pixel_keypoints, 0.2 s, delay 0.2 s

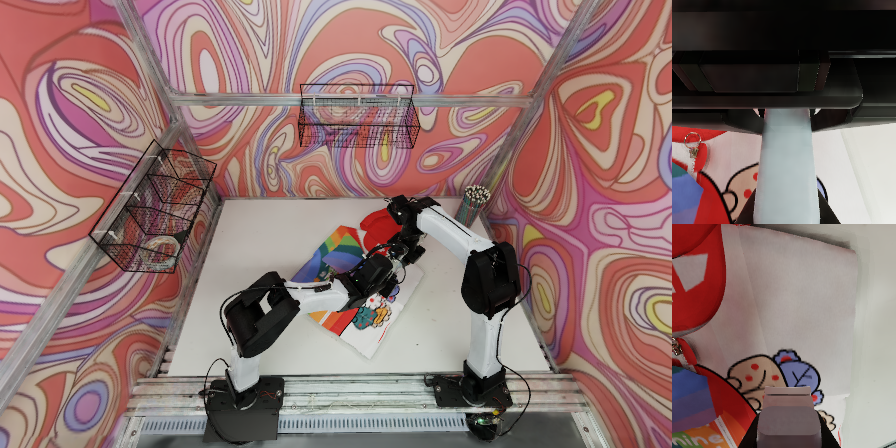R 209 126 895, -3 68 73, 70 53 -47, 26. L 170 152 868, 58 -10 81, 71 55 -44, 24. Camera 878, 0 -64 -77

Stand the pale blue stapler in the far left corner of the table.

R572522500559552498568562503 L536585501556573505551567493
